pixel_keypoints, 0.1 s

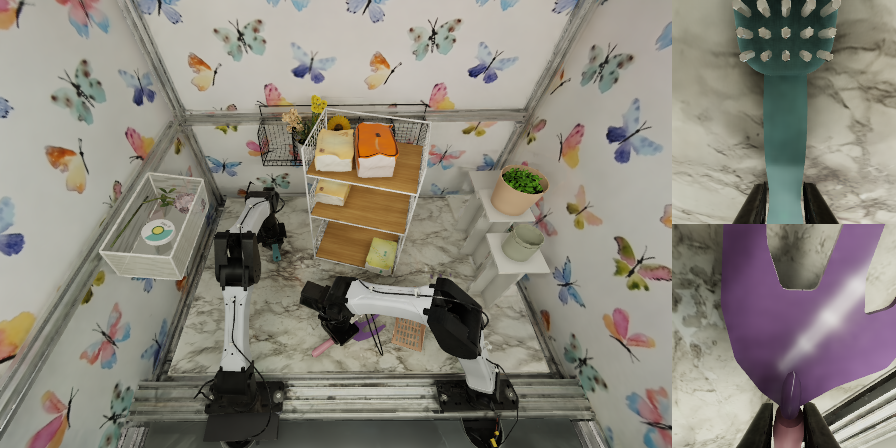R 3 326 819, -5 69 72, 64 58 -51, 20. L -226 85 1046, 1 65 76, 97 -20 16, 24. Camera 896, -1 -63 -77

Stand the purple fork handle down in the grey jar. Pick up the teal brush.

R504637487499659487505671492 L432497478442527480433530482
